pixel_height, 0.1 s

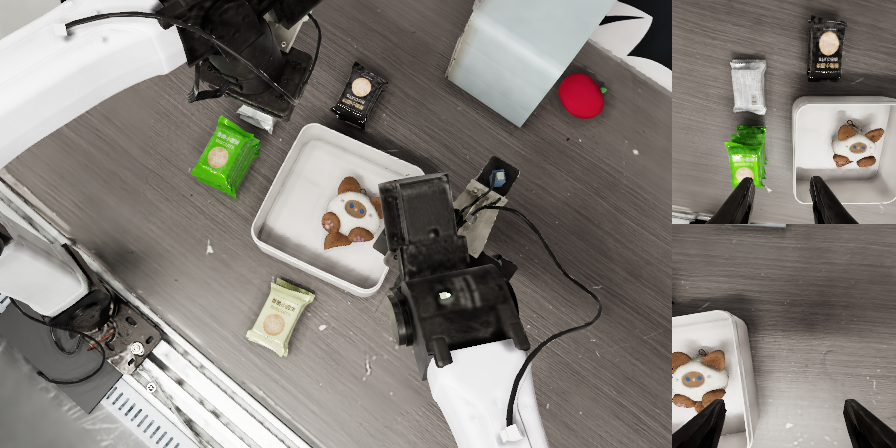R 128 625 132, 28 87 40, 83 -1 -56, 83. L -73 581 299, 8 98 18, 91 0 -42, 39. Camera 763, 0 97 24, 100 0 0

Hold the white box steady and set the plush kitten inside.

done
